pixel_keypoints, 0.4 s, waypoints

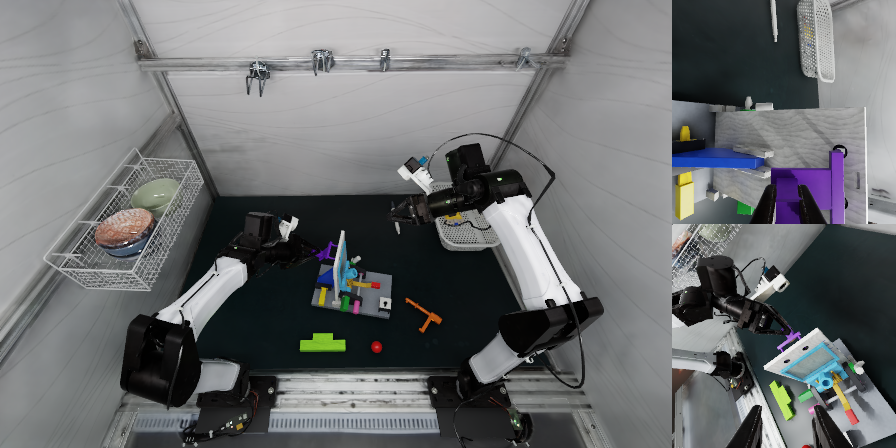R 140 -21 658, -84 22 49, 47 -16 87, 31. L -61 80 784, 82 5 58, 53 -47 -71, 16. Camera 862, -1 -65 -76

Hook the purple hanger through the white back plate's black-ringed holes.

R610467499554489494561485504 L440542498482539505478543491
